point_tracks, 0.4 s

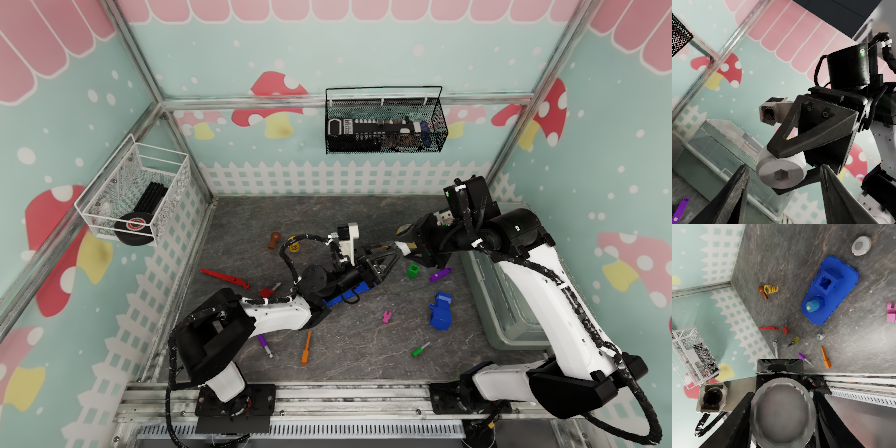R 154 50 657, -61 19 77, 54 81 22, 43. L 130 59 659, 85 -52 -11, 4 25 -97, 54. Camera 883, 0 -63 -78
0: (452.1, 237.7, 0.565)
1: (396.8, 234.8, 0.650)
2: (410.2, 257.0, 0.664)
10: (348.3, 276.0, 0.671)
11: (396.7, 255.5, 0.623)
12: (389.4, 244.4, 0.694)

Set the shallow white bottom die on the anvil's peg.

0: (452.1, 237.7, 0.565)
1: (398.2, 237.1, 0.651)
2: (408.9, 254.8, 0.662)
10: (341.5, 279.8, 0.675)
11: (389.1, 259.9, 0.625)
12: (383.0, 248.4, 0.695)
